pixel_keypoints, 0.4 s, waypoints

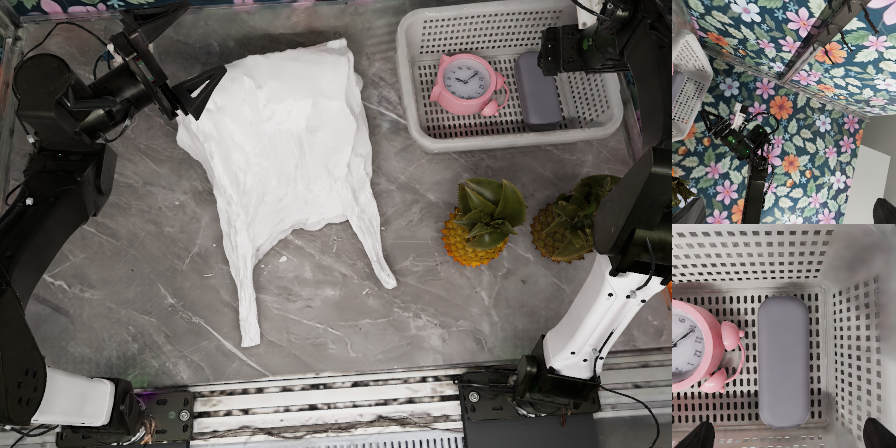R 366 -259 856, -1 -11 99, 100 -6 0, 84. L -171 -227 683, 78 -60 17, -28 -58 -77, 95. Camera 894, -1 -31 -95

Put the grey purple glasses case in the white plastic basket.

R783222454704258460775251462 L284310500340166497385285502
